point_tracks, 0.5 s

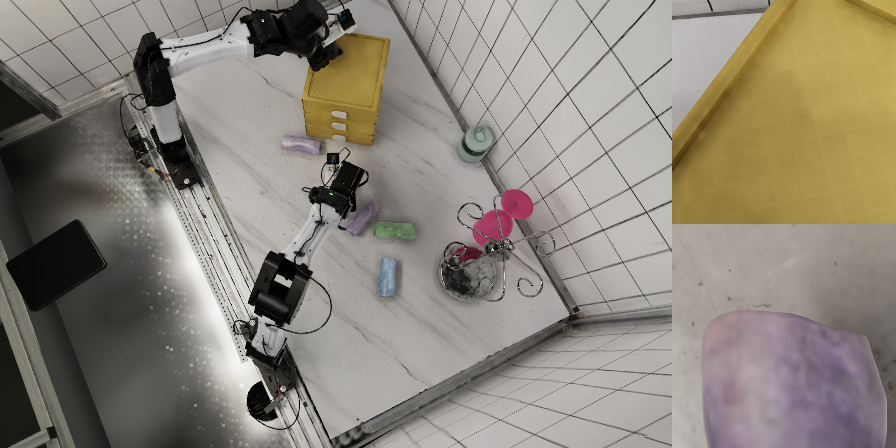R -6 -73 1385, -5 -15 99, 100 -6 4, 32. L 4 -423 1287, 64 -9 77, 38 90 -21, 0. Camera 1391, 0 -23 -97
0: (335.8, 201.3, 1.267)
1: (323.9, 196.8, 1.384)
2: (343.5, 195.8, 1.386)
10: (304.2, 42.9, 1.195)
11: (339.1, 54.9, 1.285)
12: (336.0, 48.1, 1.289)

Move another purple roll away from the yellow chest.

0: (334.6, 198.2, 1.254)
1: (326.7, 192.4, 1.372)
2: (339.9, 191.6, 1.373)
10: (304.3, 44.8, 1.200)
11: (337.9, 57.7, 1.293)
12: (334.9, 50.9, 1.297)
